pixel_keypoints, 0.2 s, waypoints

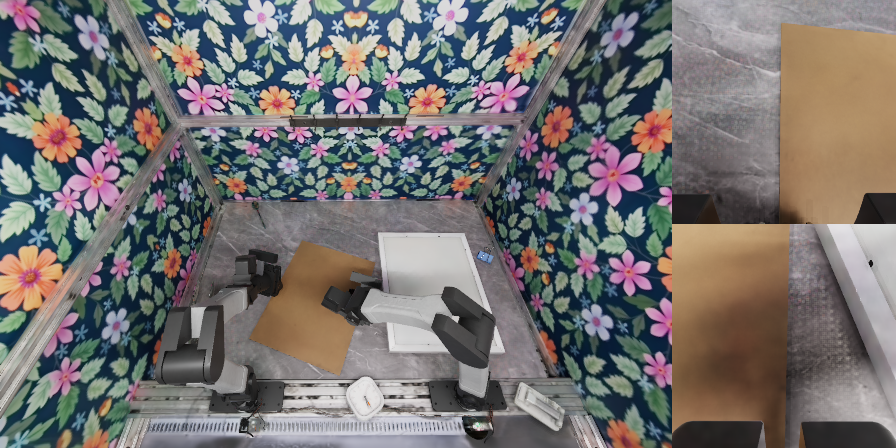R 73 299 896, 18 11 98, 95 25 -20, 0. L -209 219 965, 33 -6 94, 93 18 -32, 30. Camera 903, -1 -63 -78

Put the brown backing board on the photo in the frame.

R519649515521635513526637512 L424608500452597495438590501
